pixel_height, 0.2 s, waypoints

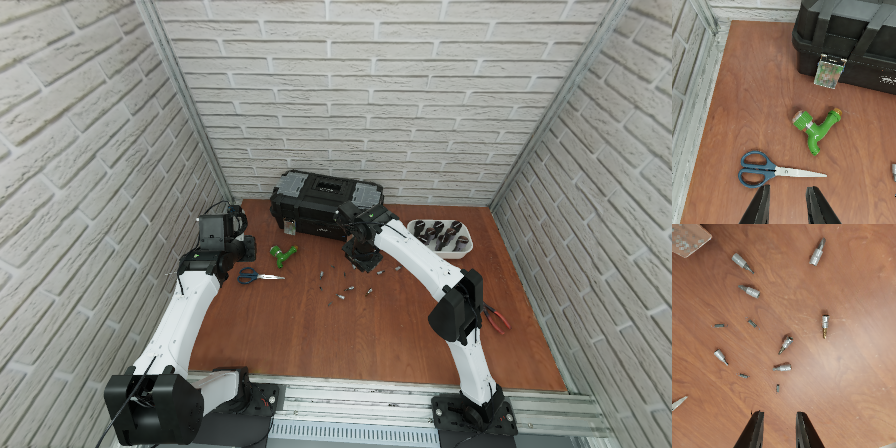R 64 704 430, -5 99 15, 70 14 -70, 23. L -268 636 461, -1 70 72, 100 1 1, 21. Camera 870, -1 77 64, 100 1 0

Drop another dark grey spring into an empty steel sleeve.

R336287105484497496501 L246244234500500500501
